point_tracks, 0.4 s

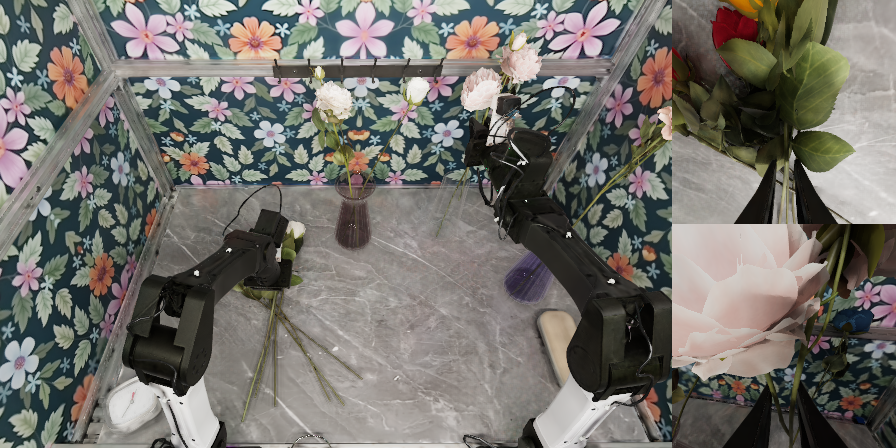R 294 -207 813, -13 -80 59, 99 -12 5, 24. L -148 143 955, 3 41 91, 100 3 -5, 19. Camera 886, 0 -63 -77
0: (501.2, 164.5, 0.743)
1: (469.1, 124.2, 0.812)
2: (489.7, 121.9, 0.814)
10: (265.1, 268.0, 0.845)
11: (282.6, 283.6, 0.954)
12: (266.6, 282.9, 0.956)

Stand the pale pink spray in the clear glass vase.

0: (488.7, 182.2, 0.796)
1: (460.2, 144.9, 0.870)
2: (476.2, 143.0, 0.872)
10: (267.1, 270.5, 0.868)
11: (283.8, 283.4, 0.979)
12: (268.4, 282.9, 0.980)
